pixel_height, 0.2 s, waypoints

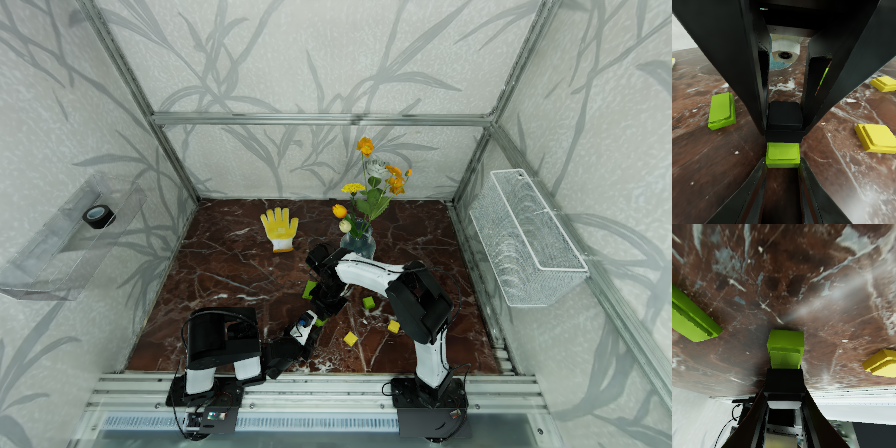R -46 833 324, -28 93 -24, 80 10 -59, 31. L -68 874 300, 55 41 72, 79 0 -61, 31. Camera 886, 0 77 64, 100 0 0

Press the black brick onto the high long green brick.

R319314054500500503488 L315327008499500502488
